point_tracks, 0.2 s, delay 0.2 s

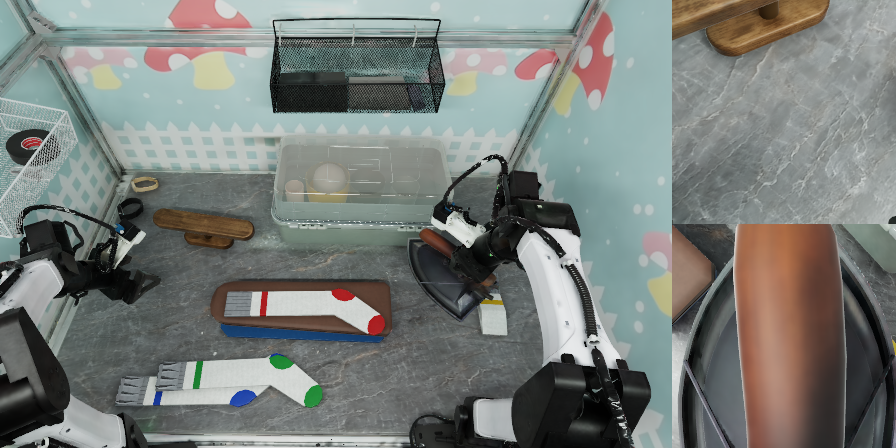R 240 75 779, -25 32 92, 72 -57 39, 27. L -424 101 865, 36 4 93, 83 45 -33, 90. Camera 871, 2 -61 -79
0: (497.6, 246.1, 0.669)
1: (452.2, 270.1, 0.769)
2: (466.8, 255.4, 0.788)
10: (87.4, 275.4, 0.753)
11: (156.7, 283.7, 0.846)
12: (122.9, 258.6, 0.883)

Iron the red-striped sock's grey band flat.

0: (526.9, 247.4, 0.695)
1: (485.6, 266.1, 0.802)
2: (493.2, 262.3, 0.808)
10: (87.4, 275.4, 0.753)
11: (156.6, 283.7, 0.846)
12: (123.0, 258.7, 0.883)
